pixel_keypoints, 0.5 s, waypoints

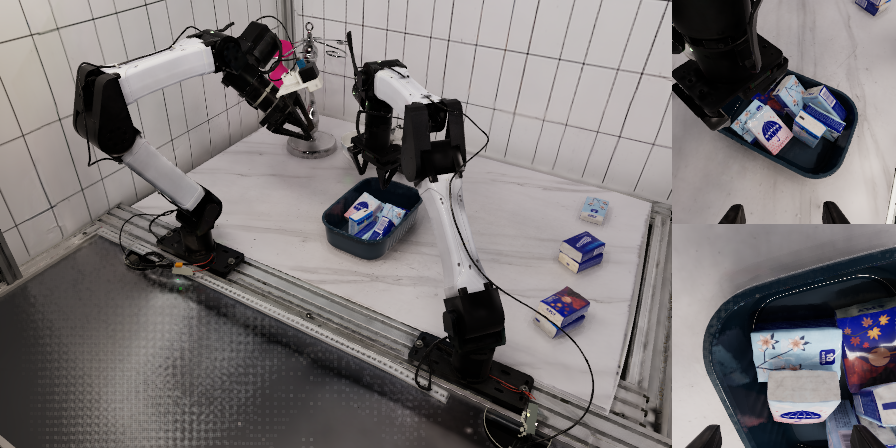R 85 -108 1176, -4 77 64, 65 50 -57, 67. L -60 -193 1057, 75 58 32, -11 59 -80, 42. Camera 718, 1 -80 -59

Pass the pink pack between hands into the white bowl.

R538365498519425496548451490 L425303500469372498473350502
